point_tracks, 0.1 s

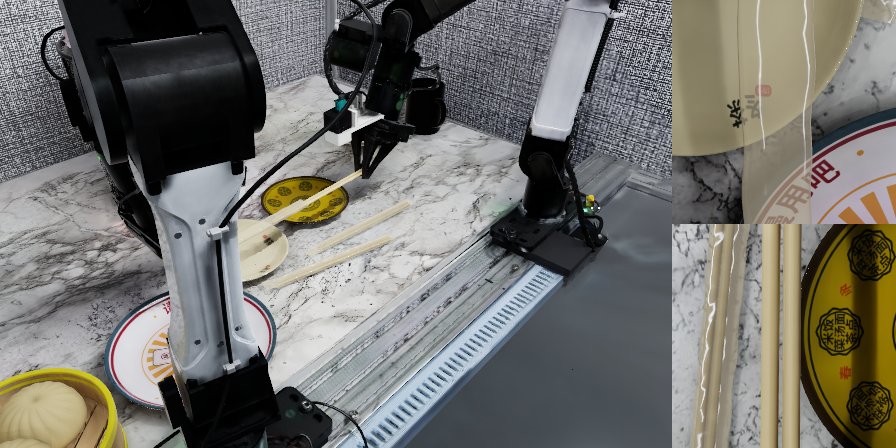R 45 -88 901, -27 92 29, -72 -40 57, 9. L -187 47 706, 17 70 69, 71 40 -58, 14. Camera 516, 0 -82 -57
0: (386.3, 95.7, 0.865)
1: (370.5, 172.3, 0.892)
2: (357.1, 166.1, 0.909)
10: (149.8, 190.6, 0.623)
11: (195.3, 267.5, 0.696)
12: (180.0, 255.4, 0.716)

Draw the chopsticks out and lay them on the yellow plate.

0: (404.4, 88.3, 0.879)
1: (387.8, 163.4, 0.908)
2: (378.2, 159.6, 0.919)
10: (136.7, 202.6, 0.612)
11: (184.3, 278.8, 0.685)
12: (172.2, 268.5, 0.702)
